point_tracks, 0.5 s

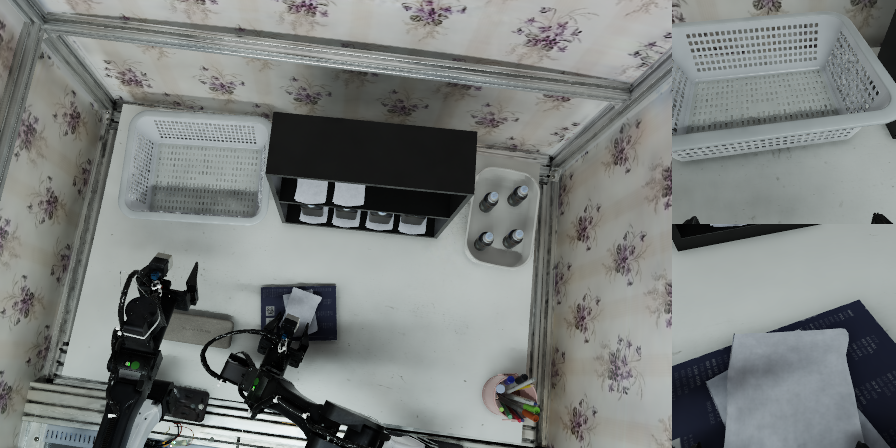R -101 234 1427, 31 -69 66, 93 37 -5, 65. L -339 87 1297, 17 -77 61, 98 19 -4, 75. Camera 1481, 1 -23 -97
0: (273.8, 365.9, 1.348)
1: (276.2, 316.2, 1.429)
2: (309.7, 329.9, 1.425)
10: (157.7, 312.6, 1.224)
11: (199.1, 268.7, 1.295)
12: (156.2, 260.1, 1.299)

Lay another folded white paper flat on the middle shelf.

0: (290.5, 351.9, 1.280)
1: (288.9, 299.8, 1.357)
2: (324.3, 312.3, 1.358)
10: (157.7, 312.6, 1.224)
11: (199.0, 268.7, 1.296)
12: (156.4, 260.1, 1.299)
